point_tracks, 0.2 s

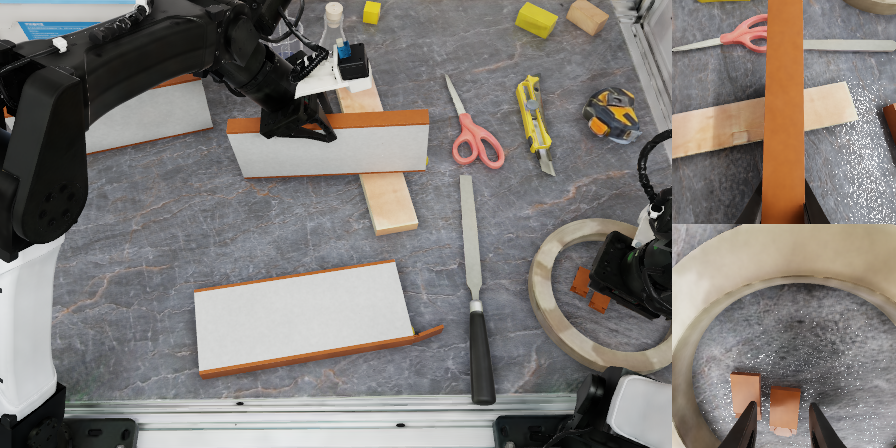R 351 83 774, -2 30 95, 86 48 -13, 35. L -12 -125 786, 61 39 69, -1 87 -49, 22. Camera 727, 2 -50 -87
0: (659.1, 267.3, 0.659)
1: (589.5, 278.1, 0.777)
2: (629.5, 299.7, 0.770)
10: (262.6, 76.6, 0.703)
11: (326.6, 140.7, 0.776)
12: (327.1, 115.1, 0.796)

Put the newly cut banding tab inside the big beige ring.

0: (662.8, 264.5, 0.657)
1: (592.3, 272.7, 0.775)
2: (632.4, 293.8, 0.769)
10: (260.4, 91.4, 0.720)
11: (318.4, 151.4, 0.798)
12: (318.5, 139.9, 0.809)
